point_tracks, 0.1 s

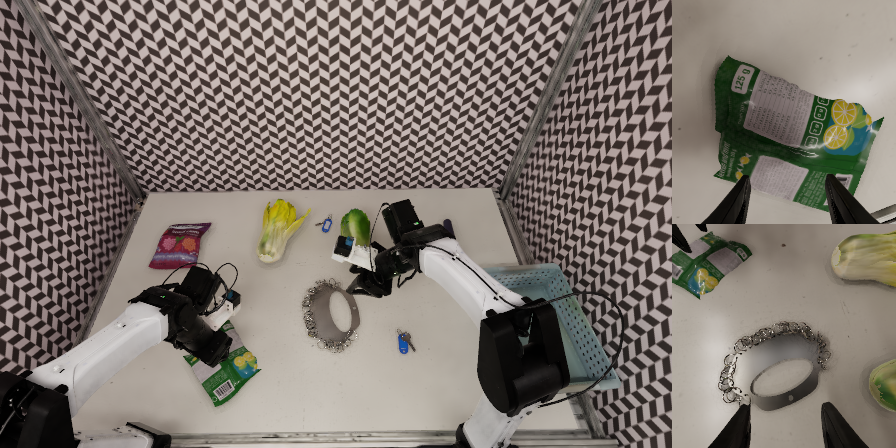R 39 125 849, -65 40 65, 17 -76 63, 48. L -268 276 842, 9 56 82, 87 36 -34, 56. Camera 883, -1 -64 -77
0: (394.0, 262.0, 0.771)
1: (351.6, 293.5, 0.828)
2: (355.8, 267.5, 0.870)
10: (192.6, 331.4, 0.744)
11: (227.4, 358.0, 0.830)
12: (201.3, 341.6, 0.855)

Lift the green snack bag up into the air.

0: (394.0, 262.0, 0.771)
1: (351.5, 293.7, 0.827)
2: (355.8, 267.4, 0.871)
10: (171.3, 349.4, 0.722)
11: (210.6, 374.4, 0.807)
12: (188.5, 352.3, 0.839)
